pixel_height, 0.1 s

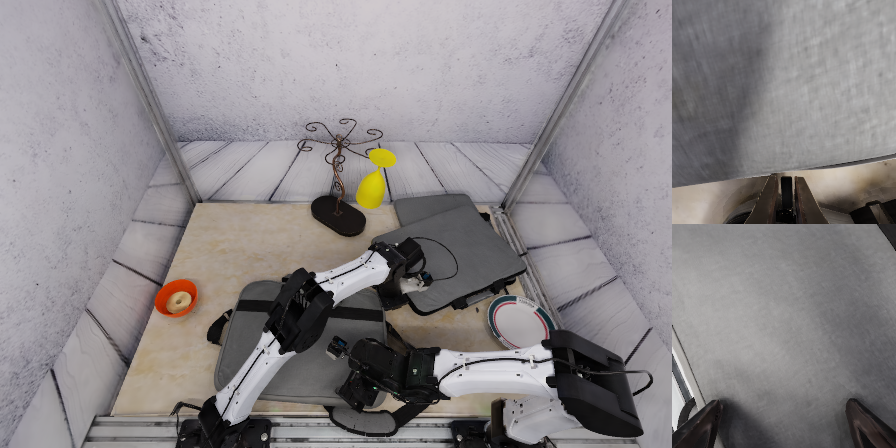R 38 812 250, -50 82 28, 51 1 86, 86. L 165 843 454, 20 98 8, 24 3 -97, 10. Camera 876, 1 75 66, 100 -1 0

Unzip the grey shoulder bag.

R354378050498501493499 L392292041504483496490
